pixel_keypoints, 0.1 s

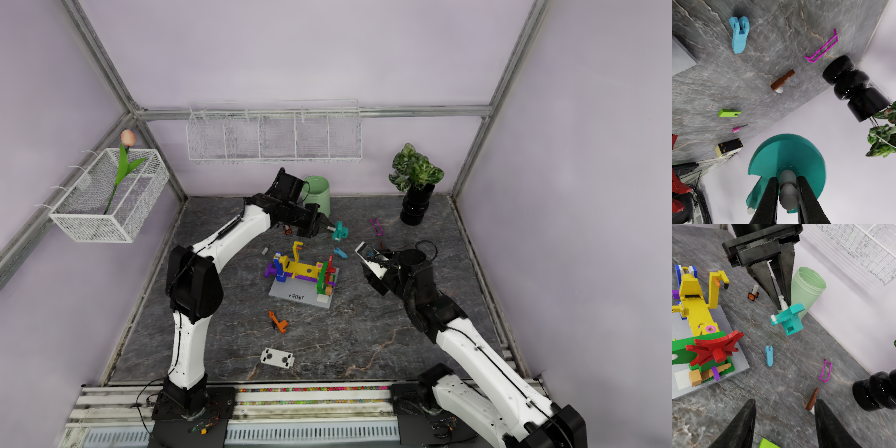R 91 93 765, -47 -35 81, 67 -74 6, 45. L -19 13 880, 76 29 58, 26 -96 14, 11. Camera 878, 0 -63 -77

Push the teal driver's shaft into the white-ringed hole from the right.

R557587509522564511539533502 L447486453486498444485508446
